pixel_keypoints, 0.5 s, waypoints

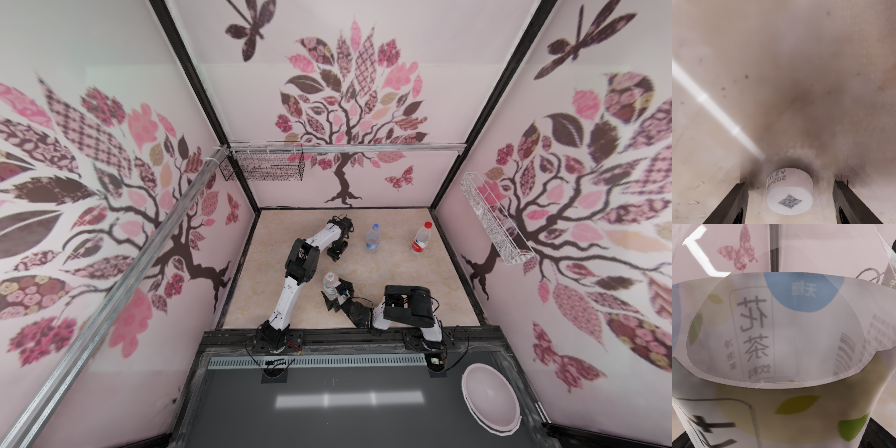R -17 277 823, -63 -52 57, 77 -49 40, 91. L 9 167 1003, 1 65 76, 53 -65 55, 55. Camera 894, -1 -64 -77

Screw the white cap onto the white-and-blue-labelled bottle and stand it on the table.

R514626500488603506504584494 L502528500504541493499552506
